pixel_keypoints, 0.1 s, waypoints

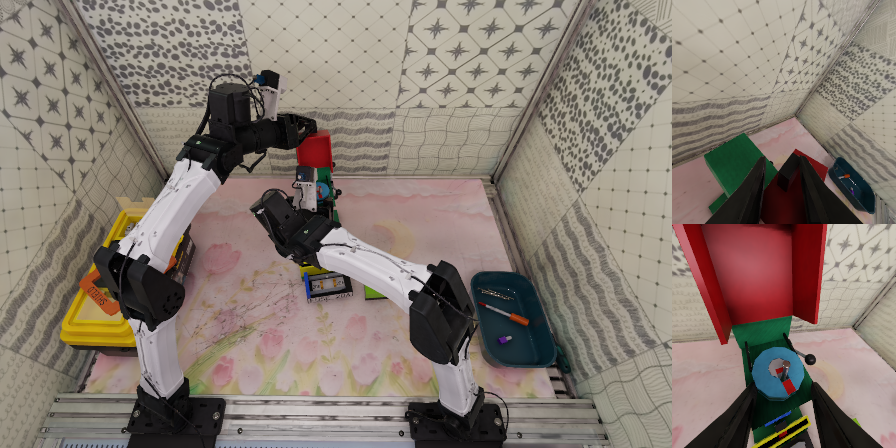R -42 -54 805, 24 -50 83, 97 11 -21, 57. L -67 -219 761, 72 -36 60, 69 25 -68, 35. Camera 883, 0 -60 -80

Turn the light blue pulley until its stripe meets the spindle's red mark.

R474494466467450463498452477 L424369500477353503463351497
